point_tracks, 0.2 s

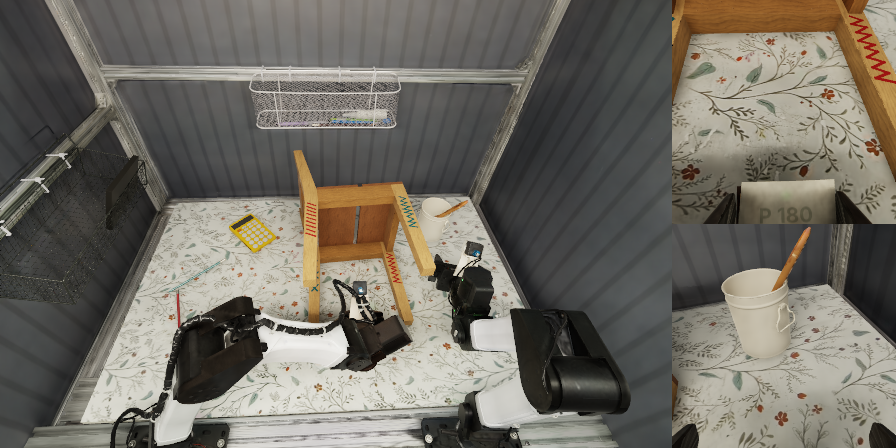R 319 102 846, 17 -51 84, 98 20 -7, 93. L 63 230 799, 5 -16 99, 100 -3 -6, 55. Camera 805, 2 -68 -73
0: (462.8, 293.5, 0.745)
1: (433.9, 257.8, 0.850)
2: (476.4, 266.5, 0.842)
10: (362.3, 339.4, 0.681)
11: (375.6, 314.6, 0.797)
12: (346.1, 315.1, 0.802)

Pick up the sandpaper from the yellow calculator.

10: (362.9, 339.1, 0.708)
11: (371.2, 319.4, 0.828)
12: (344.7, 319.6, 0.827)
